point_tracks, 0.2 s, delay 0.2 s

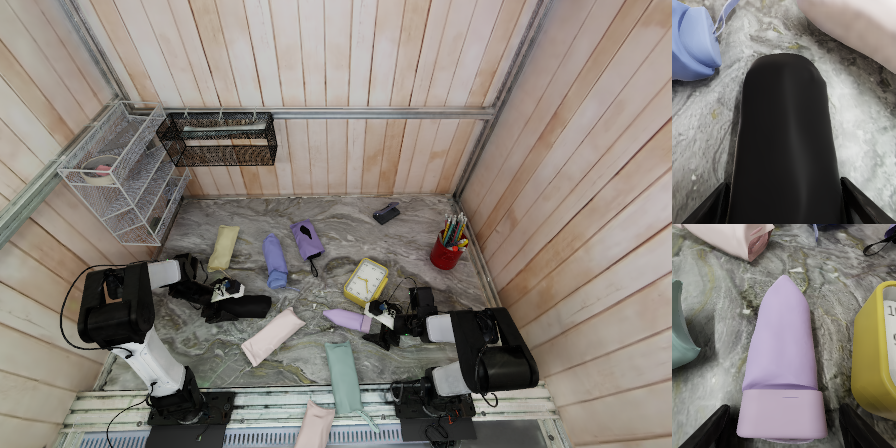R 100 300 877, -80 19 57, 26 -74 62, 75. L -308 252 907, 68 45 59, 5 77 -64, 80. Camera 880, 0 -64 -77
0: (407.2, 324.6, 0.809)
1: (366.3, 340.1, 0.848)
2: (372.4, 309.8, 0.907)
10: (199.5, 293.7, 0.837)
11: (233.5, 321.5, 0.876)
12: (239.1, 290.9, 0.939)

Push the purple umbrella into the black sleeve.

0: (407.2, 324.6, 0.809)
1: (368.3, 330.1, 0.866)
2: (370.6, 318.8, 0.888)
10: (199.6, 293.8, 0.837)
11: (233.8, 320.3, 0.878)
12: (238.9, 292.2, 0.937)
